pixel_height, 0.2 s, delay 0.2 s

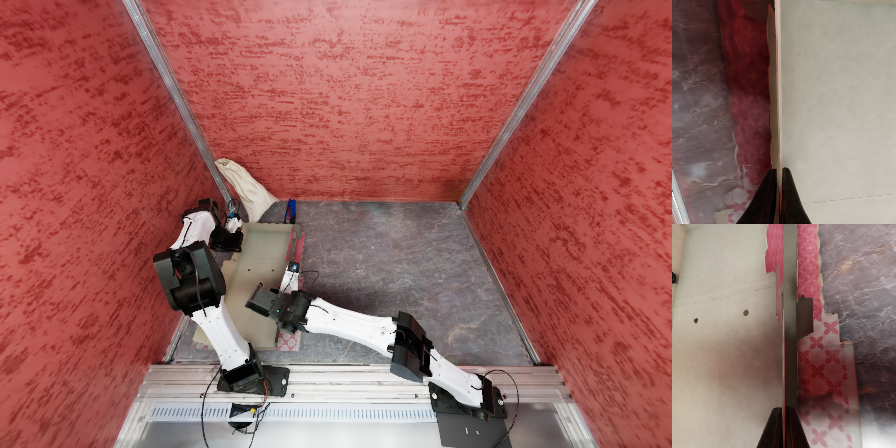R -160 695 280, -25 75 61, 94 33 -2, 2. L -370 721 461, 10 98 17, 99 -10 -2, 2. Camera 800, 1 77 63, 100 -1 0

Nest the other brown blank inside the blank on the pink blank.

R285295094501500495498 L240251067501501499498
